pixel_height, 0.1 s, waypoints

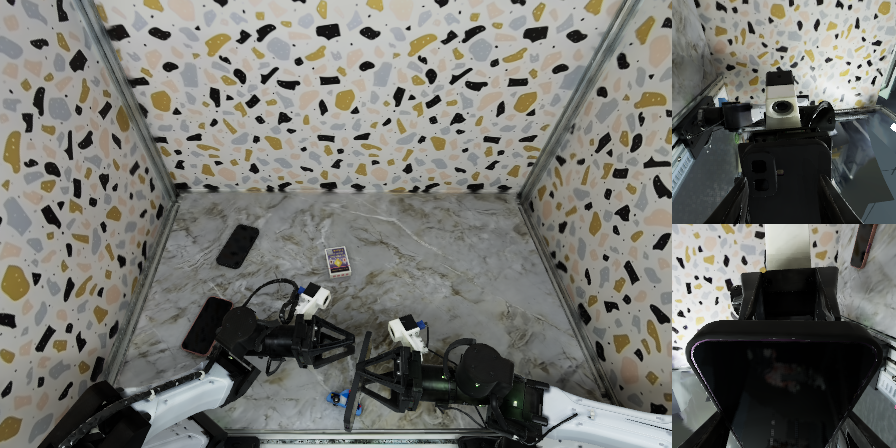R 57 638 214, -99 6 10, 6 100 -3, 74. L 28 645 274, 99 -9 -8, -9 -100 -3, 46. Camera 889, 1 76 65, 100 -1 0

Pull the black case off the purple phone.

R366376258501499502482 L323334229496493508514
